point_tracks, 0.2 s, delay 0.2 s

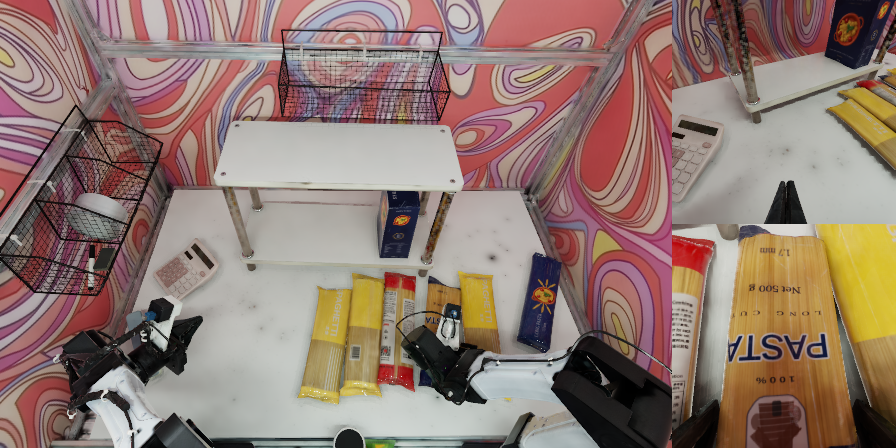R 242 277 908, 19 -8 98, 96 21 -17, 93. L -281 198 780, 50 -42 76, 84 42 -33, 0. Camera 891, 1 -63 -78
0: (444.1, 364.8, 0.790)
1: (415.6, 336.4, 0.917)
2: (464.3, 349.2, 0.898)
10: (143.4, 363.6, 0.689)
11: (199.6, 325.1, 0.777)
12: (192.4, 320.0, 0.783)

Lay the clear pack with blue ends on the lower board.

0: (442.1, 369.7, 0.806)
1: (420.6, 344.7, 0.930)
2: (452.9, 352.5, 0.919)
10: (143.5, 363.7, 0.689)
11: (199.6, 325.1, 0.777)
12: (192.4, 320.1, 0.784)
